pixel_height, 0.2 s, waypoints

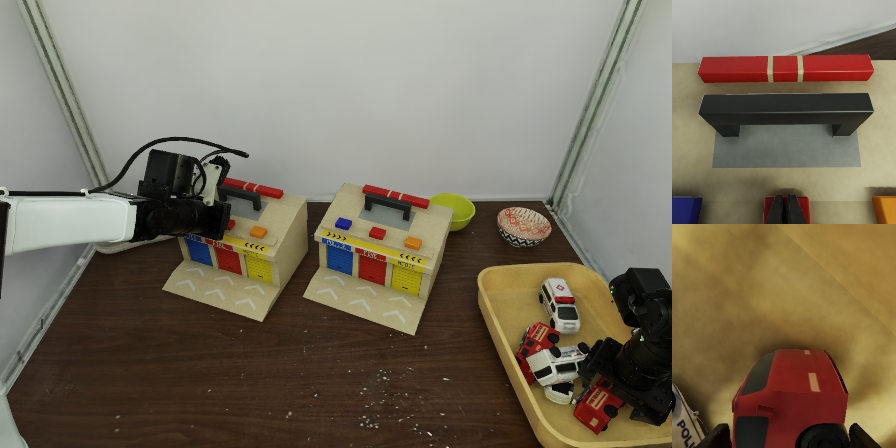R 436 638 362, 8 99 13, 70 3 -71, 65. L -215 516 663, 29 60 75, 93 1 -37, 0. Camera 669, 0 63 78, 100 0 0

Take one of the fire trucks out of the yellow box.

R611395028502501497501 L224226137495500501500
